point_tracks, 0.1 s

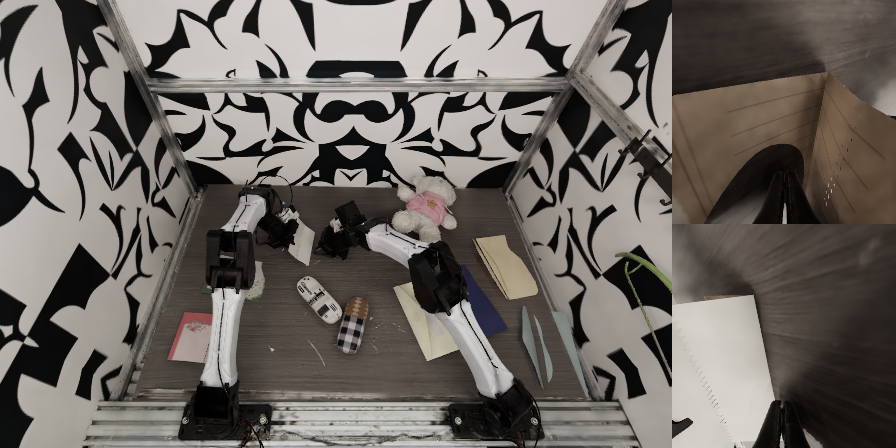R -60 84 1071, -71 32 62, 66 60 45, 0. L -118 73 1076, 59 57 57, 80 -32 -51, 0. Camera 904, 1 -62 -78
0: (344.7, 239.3, 0.996)
1: (315.0, 248.6, 1.066)
2: (319.4, 252.1, 1.075)
10: (272.8, 225.6, 1.008)
11: (301.4, 245.9, 1.071)
12: (296.8, 247.7, 1.081)

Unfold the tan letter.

0: (351.7, 230.8, 0.967)
1: (319.8, 239.6, 1.035)
2: (324.1, 243.3, 1.045)
10: (274.1, 223.7, 1.004)
11: (300.3, 244.3, 1.076)
12: (295.3, 245.8, 1.085)
